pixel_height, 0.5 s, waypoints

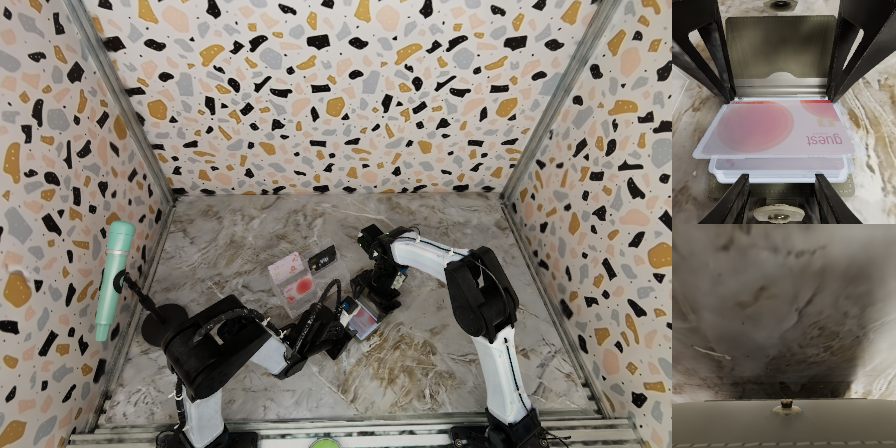R 101 867 451, -25 94 -22, 65 -1 -76, 84. L 43 873 397, 60 60 53, 66 0 -75, 44. Camera 893, 1 76 65, 100 -2 0

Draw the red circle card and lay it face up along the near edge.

R369307026500500499497 L346326034496500504501
